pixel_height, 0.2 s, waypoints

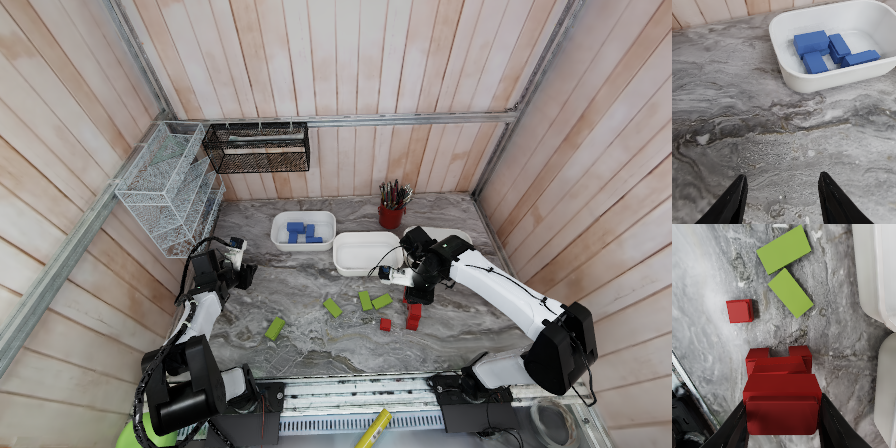R 198 751 351, -14 99 7, 27 -3 96, 47. L -301 771 459, 20 63 75, 97 0 -26, 51. Camera 897, -2 78 63, 100 2 0

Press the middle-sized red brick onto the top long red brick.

R416297130496494500455 L247266126500500500501
